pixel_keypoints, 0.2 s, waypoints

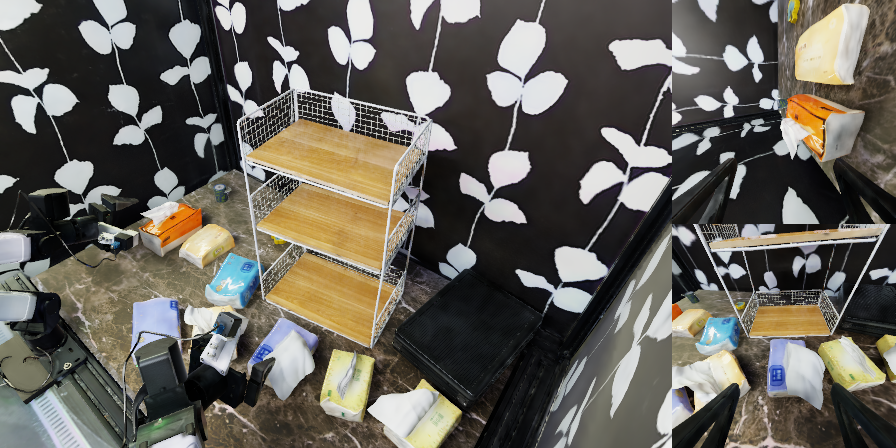R -160 229 720, 42 -22 88, 88 35 -33, 95. L -525 -10 1027, 55 -20 81, -22 90 37, 95. Camera 800, 0 -77 -64

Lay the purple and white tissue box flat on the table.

R363754485388681494440726481 L247508500296526501297461499
